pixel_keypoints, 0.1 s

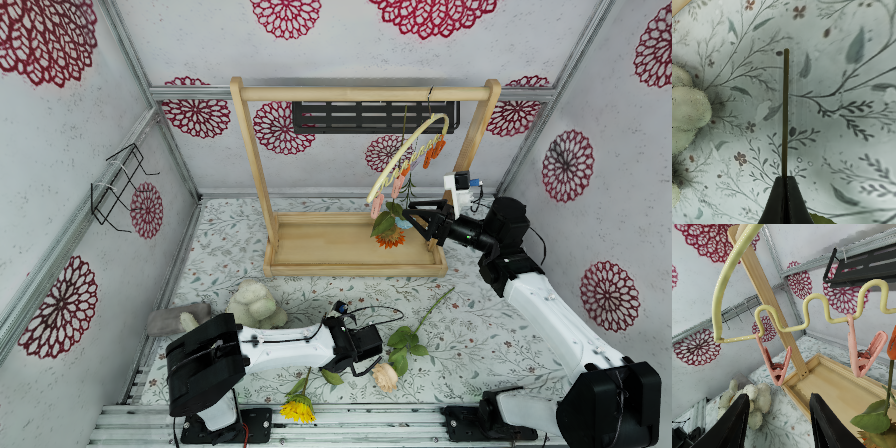R 166 -30 706, -87 -37 32, 45 -36 82, 46. L -47 309 822, -25 22 94, 89 44 13, 3. Camera 891, 0 -64 -77

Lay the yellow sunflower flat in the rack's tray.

R630510500571488496579472503 L493688483486679486480676487
